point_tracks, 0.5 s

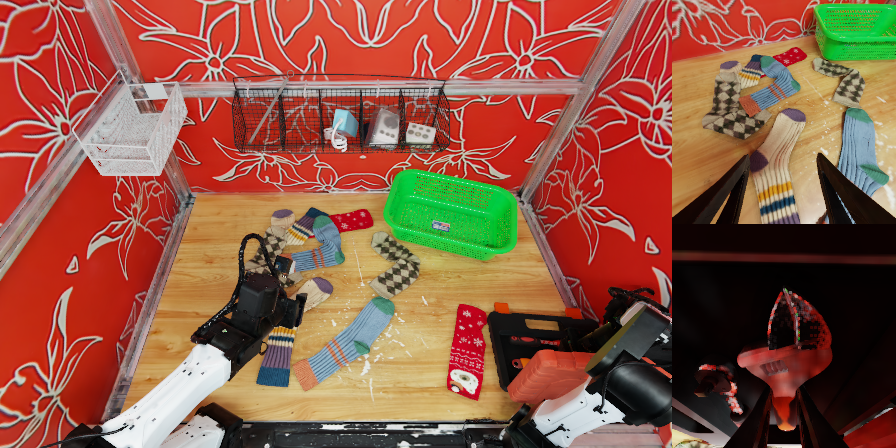R 536 331 841, -16 63 76, -8 76 -65, 25. L -108 162 835, 28 -19 94, 94 25 -22, 70. Camera 875, -1 -65 -76
0: (600.2, 345.7, 0.749)
1: (560.4, 355.1, 0.855)
2: (566.7, 374.3, 0.826)
10: (266.0, 315.7, 0.722)
11: (307.5, 299.3, 0.825)
12: (272.3, 287.8, 0.845)

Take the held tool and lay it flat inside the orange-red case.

0: (600.5, 345.3, 0.748)
1: (559.1, 352.1, 0.858)
2: (567.8, 378.2, 0.818)
10: (266.0, 315.6, 0.722)
11: (307.5, 299.3, 0.825)
12: (272.2, 287.8, 0.845)
